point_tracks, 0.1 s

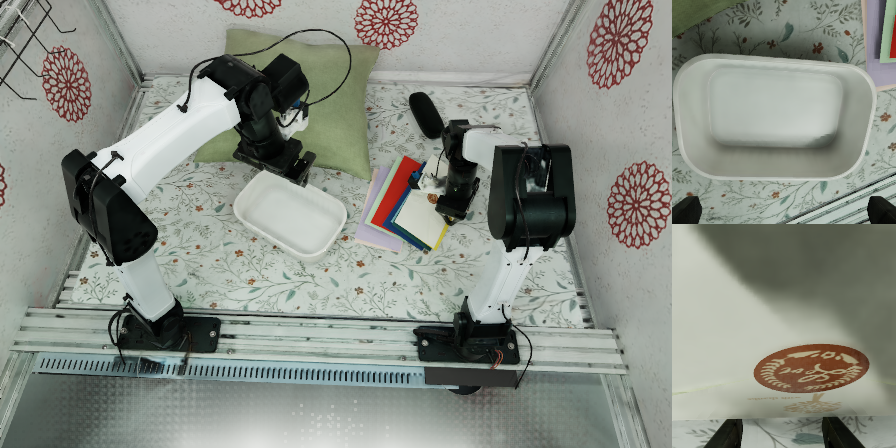R 282 -27 954, 15 53 83, 48 -77 41, 50. L -106 -100 783, 13 41 90, 87 38 -30, 93. Camera 839, 0 -49 -87
0: (460.3, 181.3, 0.854)
1: (449.3, 224.2, 0.940)
2: (460.0, 201.6, 0.969)
10: (263.5, 135.0, 0.675)
11: (306.3, 182.7, 0.766)
12: (257.8, 162.8, 0.800)

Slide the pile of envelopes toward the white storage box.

0: (440.4, 176.4, 0.869)
1: (429.5, 219.2, 0.954)
2: (436.5, 196.5, 0.987)
10: (263.6, 135.1, 0.675)
11: (306.3, 182.7, 0.766)
12: (257.8, 162.8, 0.800)
